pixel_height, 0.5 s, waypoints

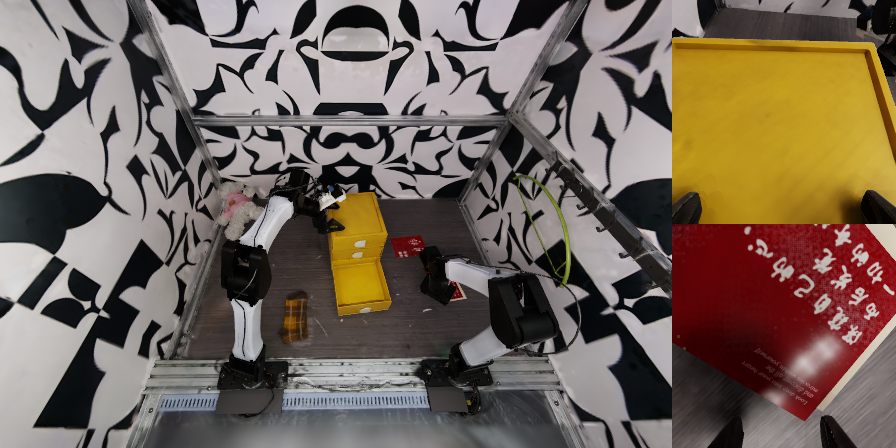R 380 875 374, 27 96 5, 74 -18 -64, 42. L 19 659 565, 83 55 14, 16 0 -99, 89. Camera 894, 1 78 63, 100 -2 0

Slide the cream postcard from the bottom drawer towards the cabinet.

R438285059510499498501 L337220219497499505501
